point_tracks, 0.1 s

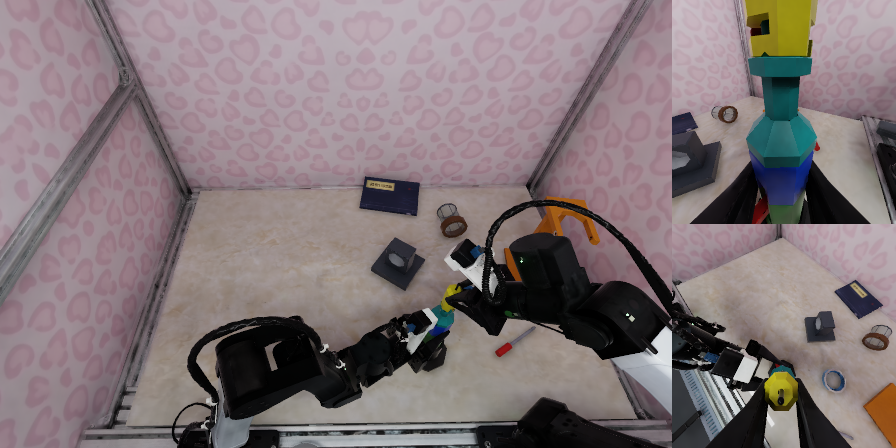R 217 129 651, -54 10 84, 62 -62 47, 27. L 210 213 756, 86 -38 35, 52 67 -54, 44. Camera 871, 0 -63 -78
0: (520.7, 300.7, 0.550)
1: (450.3, 305.0, 0.640)
2: (462.3, 286.5, 0.662)
10: (390.2, 354.6, 0.714)
11: (446.6, 338.5, 0.739)
12: (426.2, 313.5, 0.774)

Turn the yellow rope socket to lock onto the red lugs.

0: (513.3, 306.2, 0.545)
1: (452.2, 295.8, 0.650)
2: (459.7, 289.9, 0.658)
10: (393.8, 358.3, 0.709)
11: (439.3, 328.6, 0.753)
12: (432.3, 321.4, 0.764)
